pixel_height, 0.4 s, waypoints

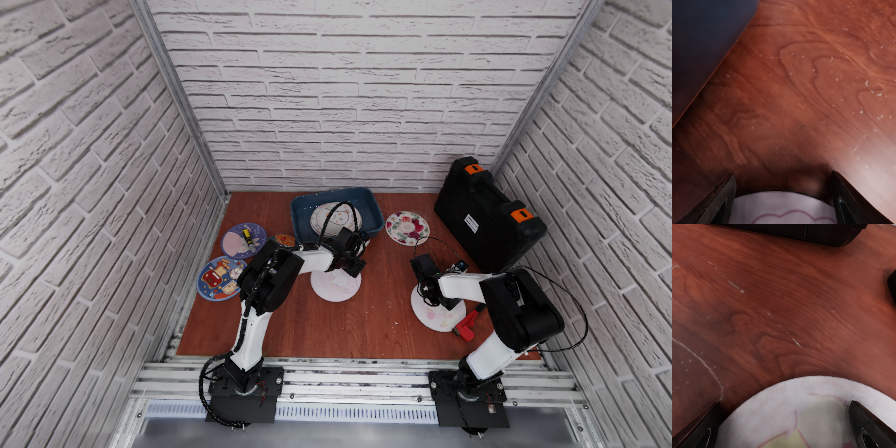R 386 871 417, 57 73 38, 57 -2 -82, 90. L 74 872 520, 40 82 41, 71 0 -70, 69. Camera 886, 1 78 63, 100 -1 0

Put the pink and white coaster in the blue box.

R432301006486503517501 L337270003493466507501
